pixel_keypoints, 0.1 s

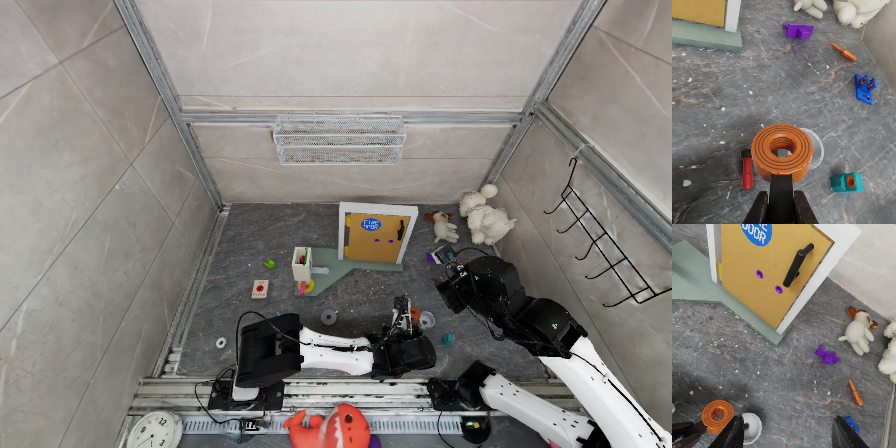R 271 130 675, -20 -19 96, 82 -57 6, 54. L 211 289 779, 45 -18 87, 89 -1 -46, 14. Camera 901, 0 -64 -77

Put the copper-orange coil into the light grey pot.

R642610500597590500618566499 L572693512584648508576645499
